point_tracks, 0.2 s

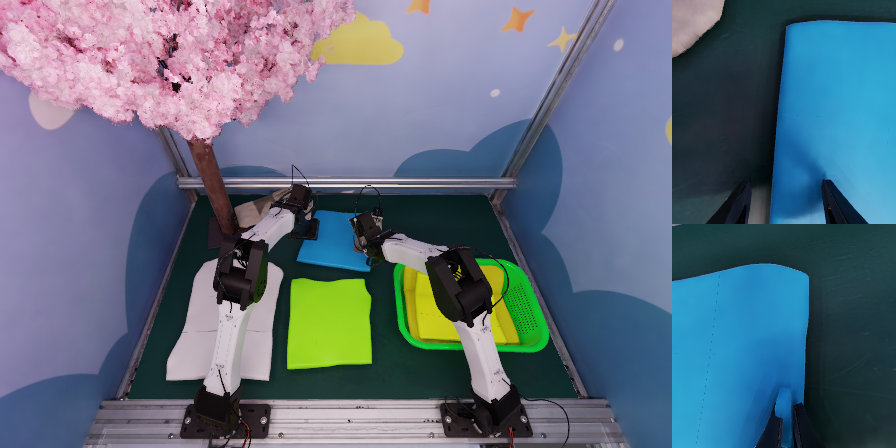R 114 62 1059, 5 -2 100, 98 21 -5, 9. L -96 33 1081, 15 25 96, 98 7 -17, 52. Camera 879, 1 -64 -77
0: (372.1, 245.5, 0.939)
1: (365.6, 241.5, 1.060)
2: (374.2, 243.3, 1.058)
10: (298.5, 224.8, 0.966)
11: (318.1, 234.4, 1.074)
12: (297.6, 232.8, 1.087)

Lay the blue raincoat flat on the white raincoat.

0: (371.9, 246.2, 0.940)
1: (366.2, 242.8, 1.060)
2: (372.0, 243.9, 1.060)
10: (297.5, 227.7, 0.979)
11: (317.1, 236.9, 1.087)
12: (297.0, 235.3, 1.100)
